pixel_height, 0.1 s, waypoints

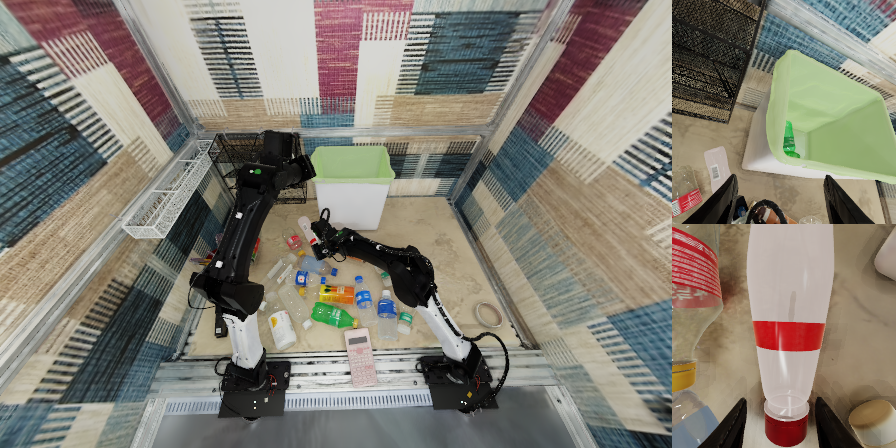R -74 767 467, -35 86 37, 84 11 53, 49. L -109 415 549, 20 55 81, 90 -44 7, 61. Camera 795, -1 78 62, 100 1 0

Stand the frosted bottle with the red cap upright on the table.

R322253014498500496501 L304172376499500500499
